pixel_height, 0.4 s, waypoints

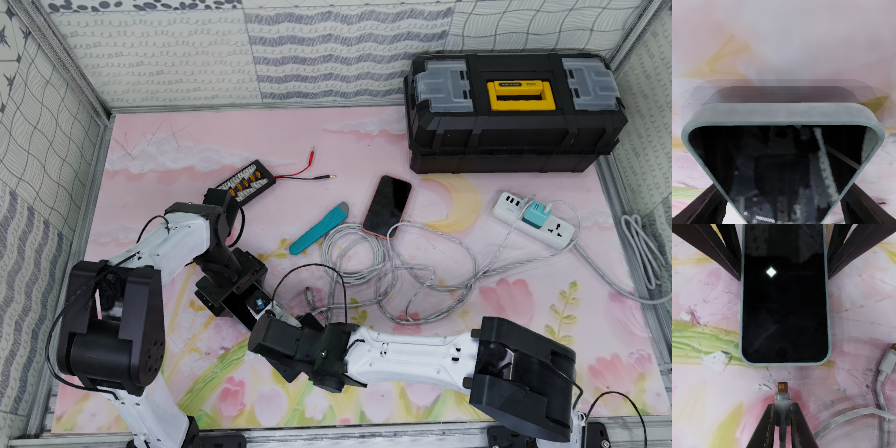R -103 875 205, -39 85 36, 69 0 73, 9. L -188 898 288, 19 96 -19, 68 1 73, 73. Camera 921, -1 90 44, 100 1 0

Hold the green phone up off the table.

R285335058498504500491 L241292055502500499485
